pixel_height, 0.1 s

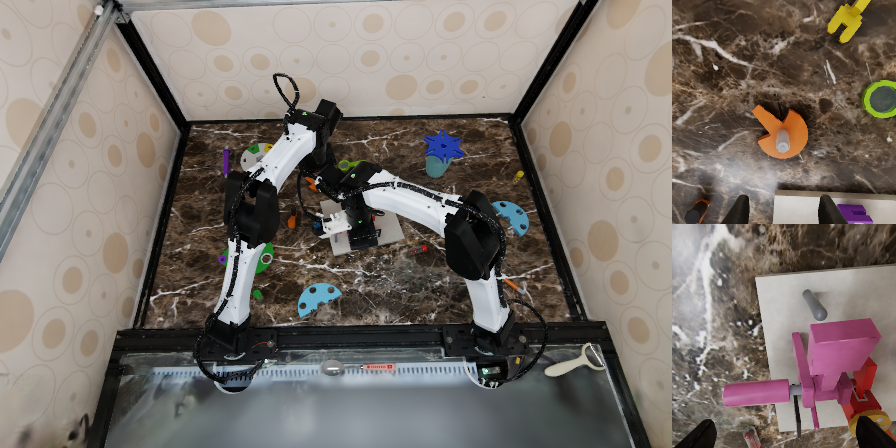R 44 829 417, 6 100 7, -18 -6 98, 88. L -74 824 614, -5 97 24, 96 -2 29, 42. Camera 923, -2 88 47, 100 2 0

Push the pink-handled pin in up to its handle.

R351231106502497509501 L316171092500499503501
